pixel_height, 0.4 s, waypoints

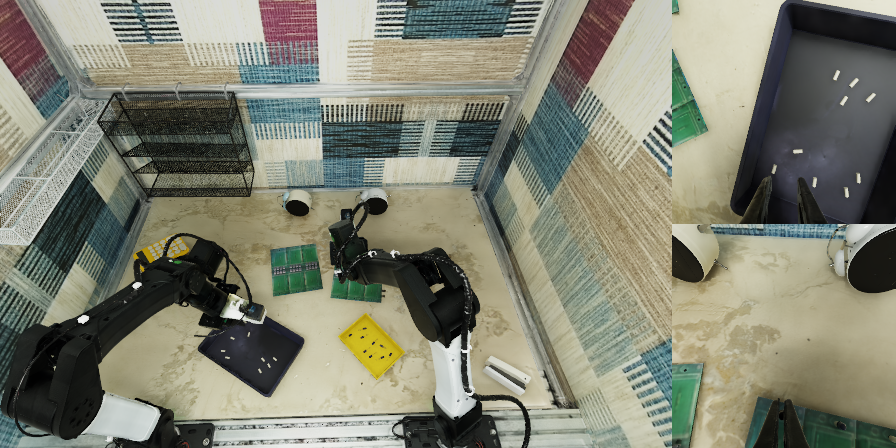R 23 833 605, -8 64 76, 100 1 10, 4. L -231 798 362, 40 92 3, -26 14 -96, 19. Camera 884, 0 77 63, 100 1 0

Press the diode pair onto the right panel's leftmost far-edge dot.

R346247042497499498496 L242319085499500500499
